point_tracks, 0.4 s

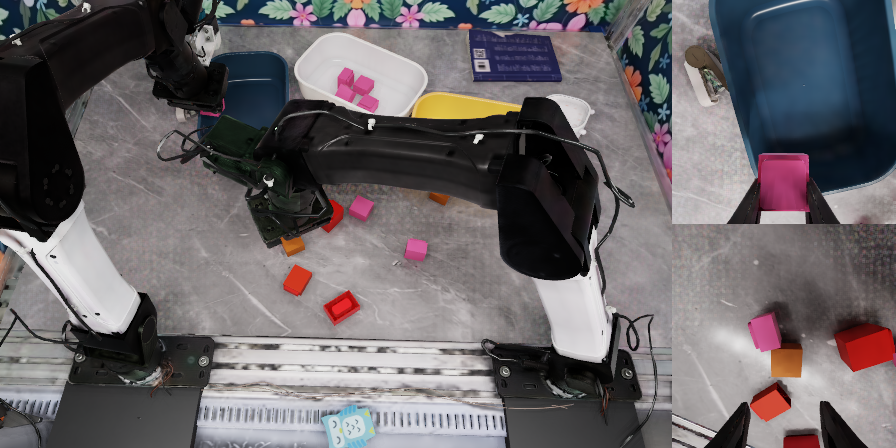R -69 7 687, -9 35 93, 89 -39 23, 51. L -212 -198 755, 5 17 98, 99 15 -8, 31. Camera 693, 0 -48 -88
0: (290.7, 197.1, 0.575)
1: (269.2, 238.0, 0.679)
2: (311.7, 219.9, 0.696)
10: (180.6, 68.6, 0.637)
11: (223.6, 107.1, 0.753)
12: (194.1, 103.1, 0.757)

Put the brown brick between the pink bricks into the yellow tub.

0: (289.7, 202.6, 0.589)
1: (270.6, 242.0, 0.694)
2: (312.9, 223.8, 0.709)
10: (180.7, 68.6, 0.637)
11: (220.1, 106.6, 0.753)
12: (197.9, 103.6, 0.756)
